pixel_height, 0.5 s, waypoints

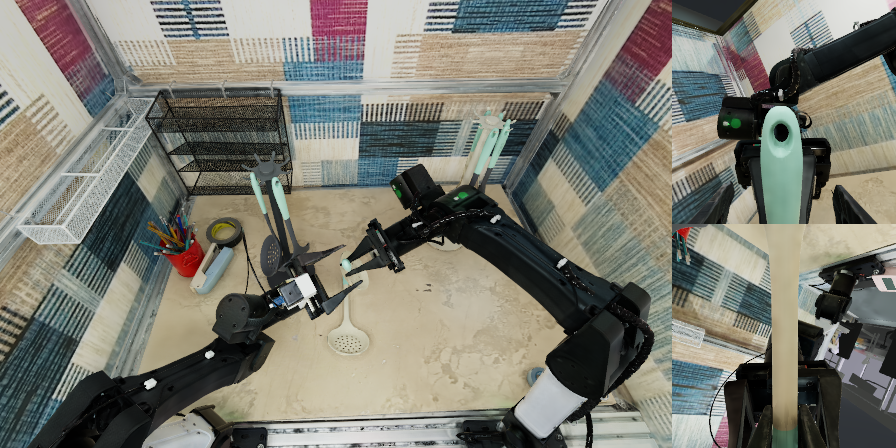R 22 499 300, -86 40 -32, 47 37 -80, 15. L 12 461 277, 87 -39 31, 46 41 -79, 64. Camera 795, -1 78 63, 100 1 0

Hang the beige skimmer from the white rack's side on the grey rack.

R350267296499499500485 L347267334500500500436
